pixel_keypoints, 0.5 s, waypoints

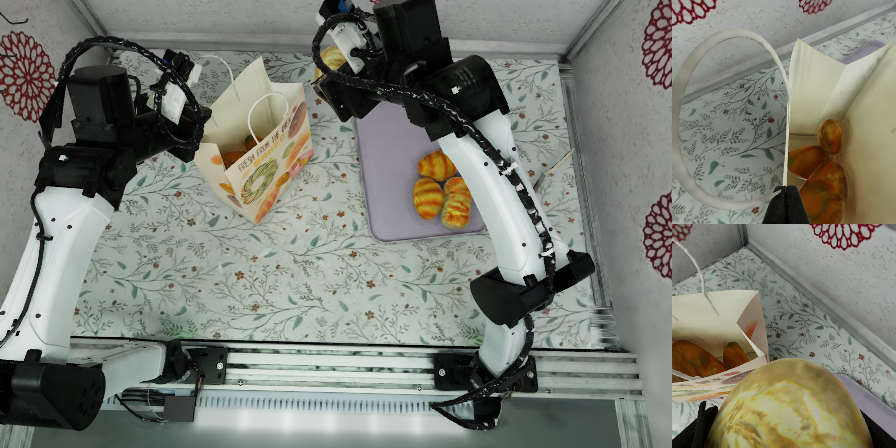R 7 -228 628, -54 -34 77, 70 -69 19, 77. L -220 -181 679, 42 -47 78, 84 53 -13, 2. Camera 874, 1 -29 -96

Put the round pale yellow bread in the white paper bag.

R497287495421295463462234467 L312370500372341501364333500
